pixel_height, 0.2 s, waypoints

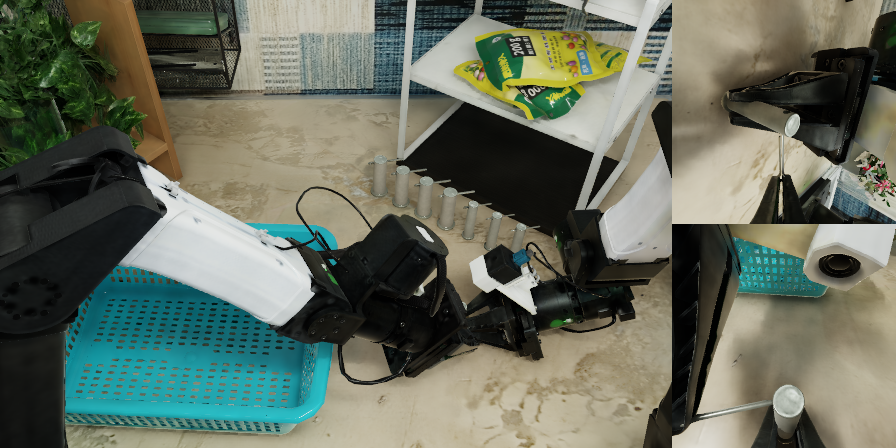R 139 692 487, -94 34 -3, -3 0 100, 13. L 138 650 437, 72 66 20, 65 -75 12, 5. Camera 713, -1 72 69, 100 2 0

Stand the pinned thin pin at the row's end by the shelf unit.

R459328019500502498487 L468339065501499499495
